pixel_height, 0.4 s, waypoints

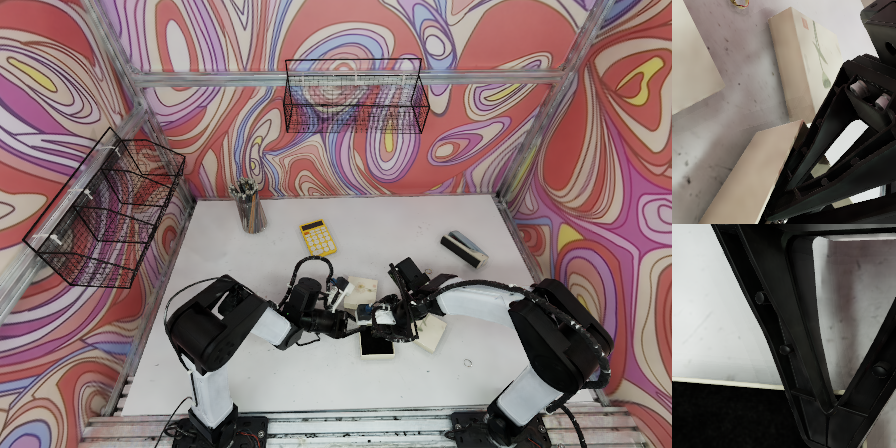R 98 812 336, -56 82 -8, -11 1 99, 17. L 57 801 345, 92 39 4, 36 -80 -48, 0. Camera 845, -1 75 66, 100 1 0

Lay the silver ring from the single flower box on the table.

R377331034501500500491 L361328041498500502500
